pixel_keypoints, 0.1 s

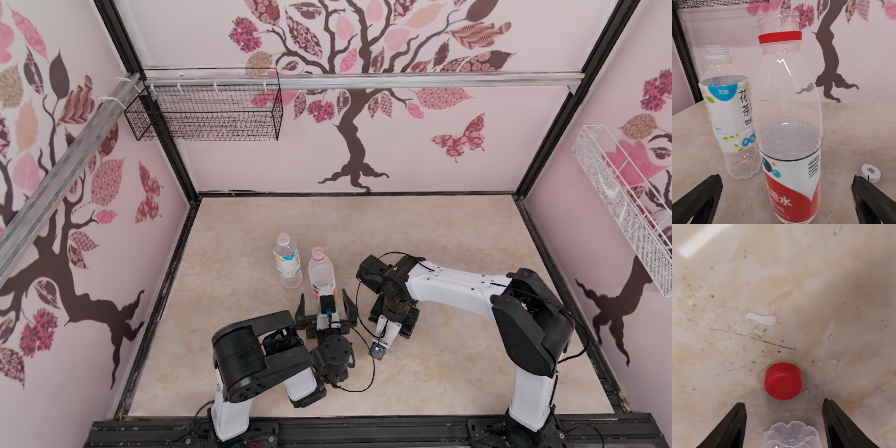R 138 260 874, 2 65 76, -88 -35 33, 57. L -30 177 843, -15 -74 66, 99 -10 12, 93. Camera 874, -1 -65 -76

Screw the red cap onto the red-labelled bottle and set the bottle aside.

R559624512567668511542648509 L494669518511596514466603518
